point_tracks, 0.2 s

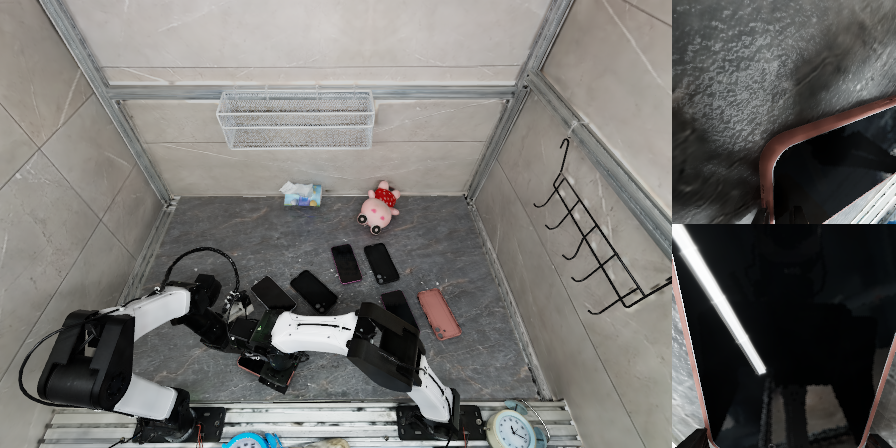R -123 374 812, 2 67 74, 38 -69 61, 72. L -254 332 845, 50 70 51, 78 -11 -62, 12. Camera 888, 0 -64 -77
0: (280.5, 353.5, 0.723)
1: (278.7, 388.9, 0.784)
2: (295.9, 353.8, 0.840)
10: (208.4, 324.9, 0.784)
11: (243.9, 350.1, 0.835)
12: (236.8, 348.4, 0.855)

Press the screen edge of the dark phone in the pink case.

0: (284.5, 358.0, 0.742)
1: (286.1, 393.0, 0.802)
2: (302.4, 358.3, 0.857)
10: (208.2, 324.1, 0.785)
11: (243.3, 349.2, 0.838)
12: (236.3, 347.6, 0.857)
